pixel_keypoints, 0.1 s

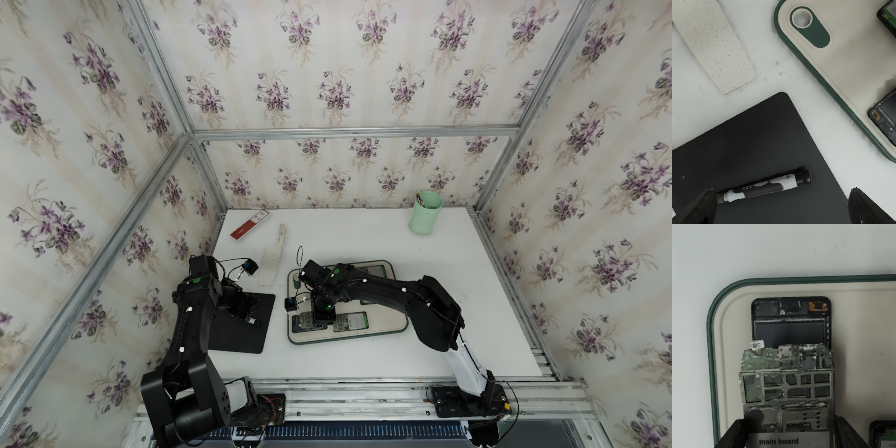R -63 295 868, -32 67 67, -13 -73 67, 50. L -270 226 836, 28 28 92, 83 40 -37, 78. Camera 899, -1 -67 -75

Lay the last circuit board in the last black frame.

R491612509480653514479625506 L386609500423622502402599498
